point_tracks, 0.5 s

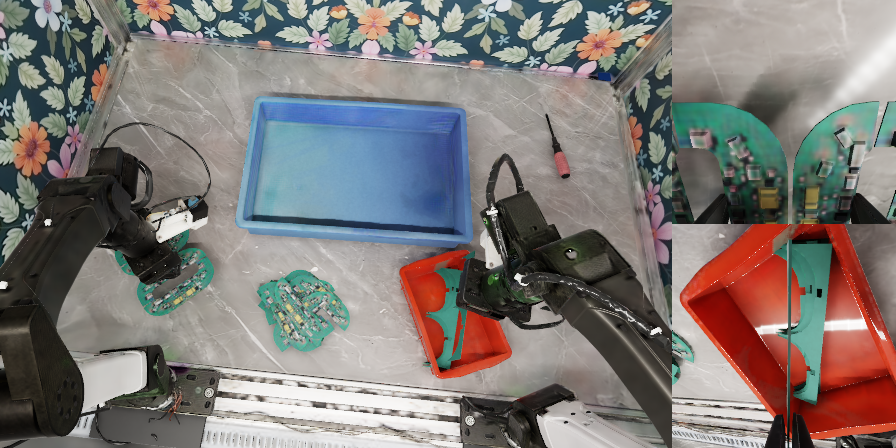R 206 120 704, -24 34 91, 94 33 12, 2. L -302 59 792, 9 37 92, 59 72 -35, 68. Camera 824, 2 -38 -92
0: (513.6, 284.5, 0.595)
1: (461.6, 299.0, 0.703)
2: (474.0, 303.3, 0.705)
10: (129.3, 233.3, 0.682)
11: (176.0, 276.8, 0.777)
12: (152.8, 239.1, 0.808)

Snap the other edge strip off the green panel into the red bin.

0: (513.8, 283.5, 0.594)
1: (461.6, 297.6, 0.702)
2: (473.2, 301.6, 0.704)
10: (135.3, 241.9, 0.720)
11: (175.9, 281.7, 0.817)
12: (153.2, 247.5, 0.844)
